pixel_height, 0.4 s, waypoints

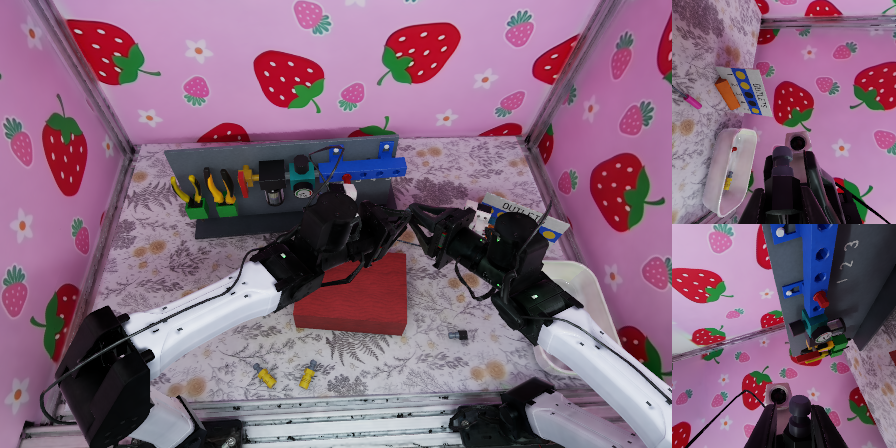R 146 598 411, -67 17 73, -8 95 -29, 24. L 119 596 394, 79 31 53, 25 -95 17, 20. Camera 874, 1 84 55, 100 -1 0

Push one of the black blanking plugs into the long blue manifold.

R449232279499493479499 L402222278500500500480
